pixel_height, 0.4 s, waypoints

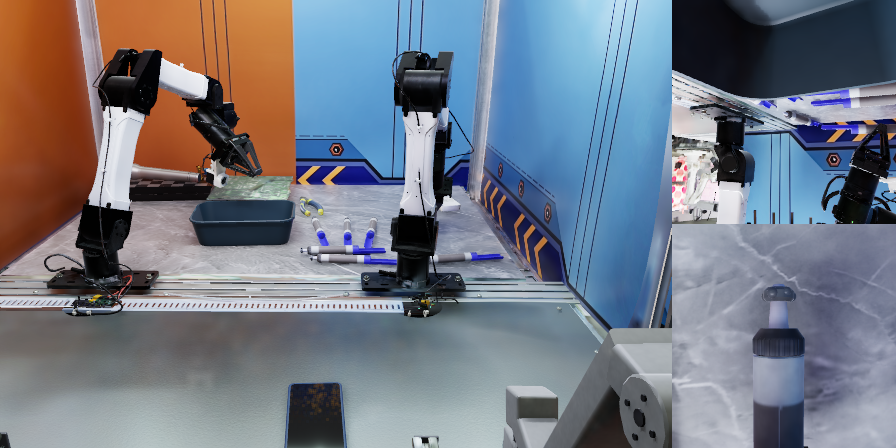R 235 434 1291, 9 92 38, 98 0 -21, 18. L -196 324 1271, 70 63 -32, 41 1 91, 24. Camera 491, 0 34 94, 100 0 0

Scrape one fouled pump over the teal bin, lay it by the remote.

R424184130506479499482 L254170167500500500476
